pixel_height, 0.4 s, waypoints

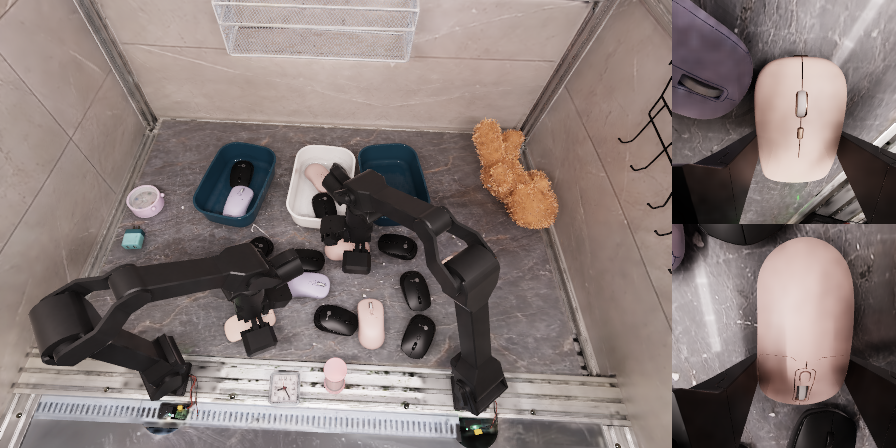R 64 795 417, 1 100 -1, 7 1 100, 54. L -177 797 240, -16 98 -7, 40 0 -92, 51. Camera 821, 1 85 52, 100 -2 0

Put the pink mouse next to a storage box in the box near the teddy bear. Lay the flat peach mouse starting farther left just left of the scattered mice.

R357244050501500501485 L248319038500500500488
